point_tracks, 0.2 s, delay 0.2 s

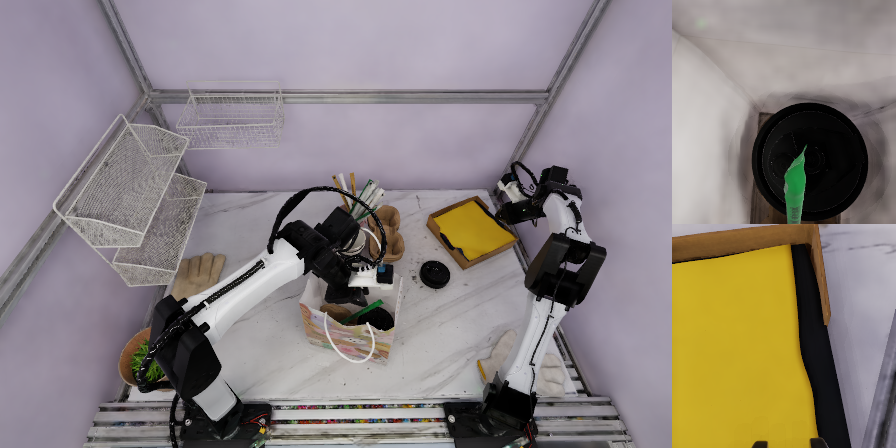R 522 -28 1024, -20 13 97, 95 -23 22, 16. L 61 165 725, 57 61 56, -22 76 -61, 22. Camera 876, 0 -63 -78
0: (530.9, 208.4, 0.907)
1: (496.4, 216.5, 1.020)
2: (505.8, 213.9, 1.028)
10: (332.5, 269.2, 0.658)
11: (361.6, 306.2, 0.713)
12: (364.7, 289.3, 0.738)

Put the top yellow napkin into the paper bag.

0: (530.9, 208.5, 0.907)
1: (496.6, 216.4, 1.020)
2: (505.7, 214.0, 1.027)
10: (311.2, 250.9, 0.614)
11: (345.3, 291.8, 0.666)
12: (348.9, 274.2, 0.692)
